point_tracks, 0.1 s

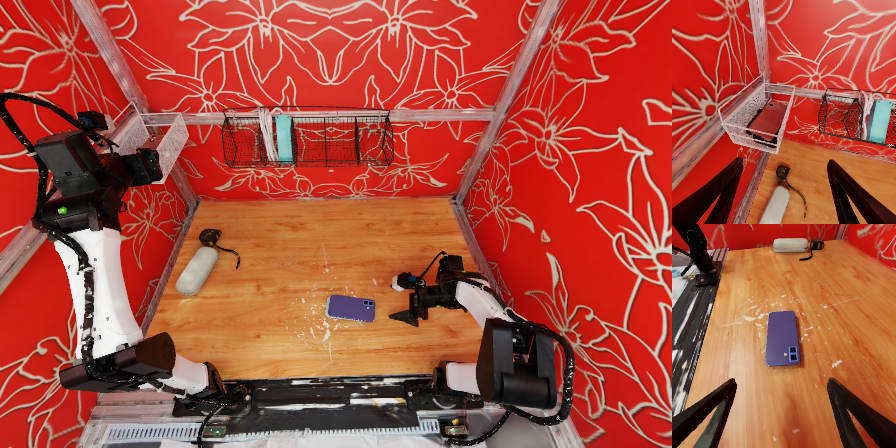R 170 225 810, -82 25 52, 18 -75 64, 93. L -451 -148 617, -23 -55 80, 97 -18 15, 85. Camera 866, 0 -65 -76
0: (435.5, 296.3, 0.748)
1: (393.3, 319.5, 0.774)
2: (395.1, 283.7, 0.846)
10: (110.7, 180.5, 0.521)
11: (159.0, 154.4, 0.625)
12: (107.6, 161.1, 0.609)

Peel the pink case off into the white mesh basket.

done
